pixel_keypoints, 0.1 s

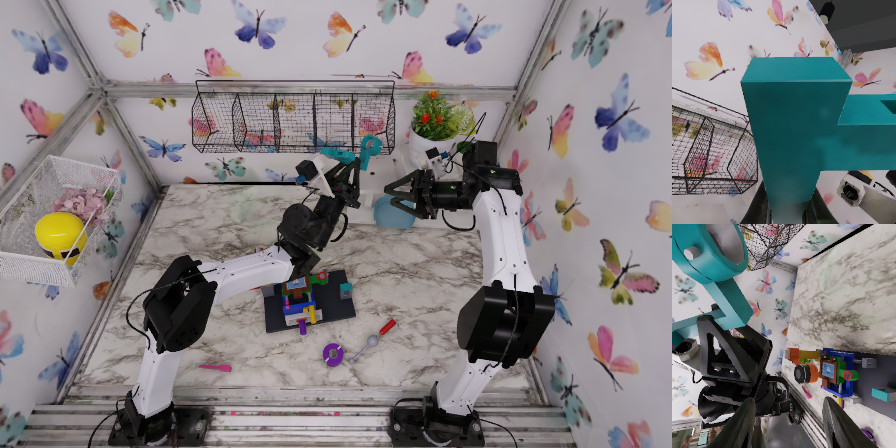R 128 -62 734, -89 -4 45, 39 45 80, 48. L 33 -129 727, 43 -89 14, 68 22 -70, 22. Camera 881, 1 -63 -77

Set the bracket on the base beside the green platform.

R615458498554443494562470502 L502500517520427545516430528
